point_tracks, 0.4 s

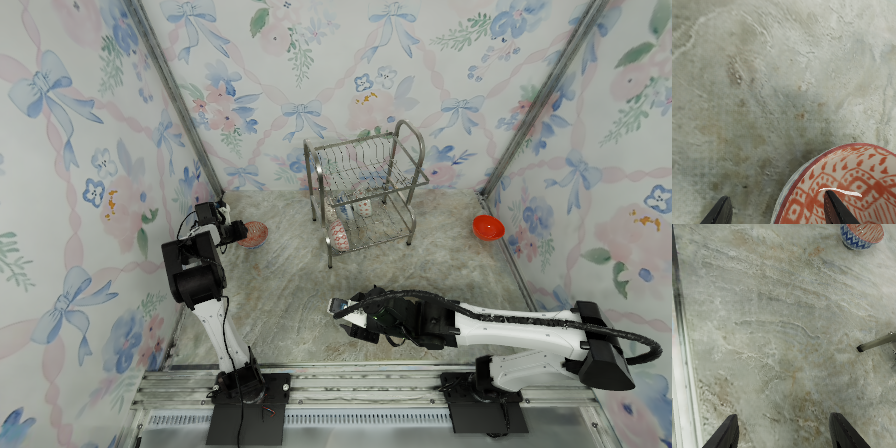R 29 228 706, -64 13 76, 25 -90 36, 55. L -359 31 1031, 11 -2 99, 95 -30 -11, 55. Camera 877, 1 -63 -78
0: (383.9, 320.4, 0.615)
1: (344.0, 329.6, 0.692)
2: (351.0, 299.4, 0.720)
10: (221.9, 234.1, 0.912)
11: (248.0, 229.2, 1.026)
12: (229.6, 235.3, 1.035)

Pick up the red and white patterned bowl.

0: (383.9, 320.4, 0.615)
1: (344.0, 329.7, 0.692)
2: (351.0, 299.3, 0.720)
10: (224.1, 236.7, 0.922)
11: (249.3, 231.5, 1.038)
12: (230.7, 237.7, 1.045)
